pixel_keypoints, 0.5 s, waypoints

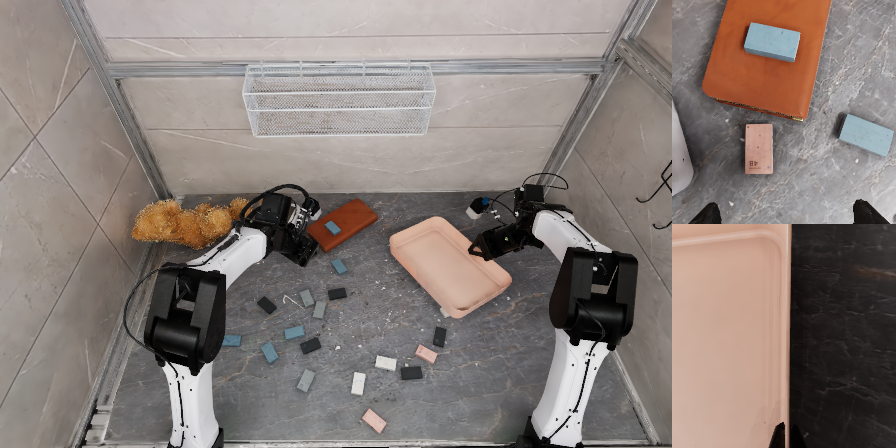R 356 68 1013, -44 31 84, 83 -22 51, 2. L -81 55 995, 37 16 92, 79 47 -40, 65. Camera 885, -1 -65 -76

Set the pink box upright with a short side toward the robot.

R658533457623542476627540470 L426561446461570464434552452
